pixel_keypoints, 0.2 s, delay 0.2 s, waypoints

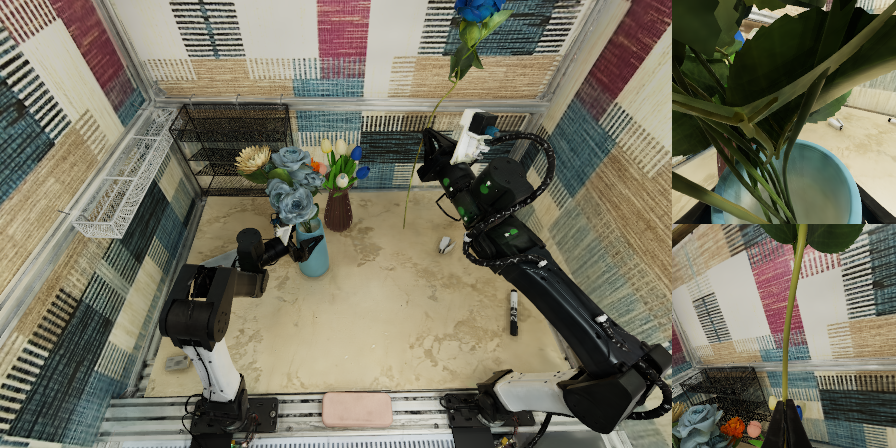R 181 -174 609, -34 -85 40, 89 -15 44, 3. L -70 15 878, 81 -46 36, 58 62 -52, 77. Camera 884, 0 -62 -78

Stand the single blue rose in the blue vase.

R586441535542371477547369479 L438539499481518513470499488
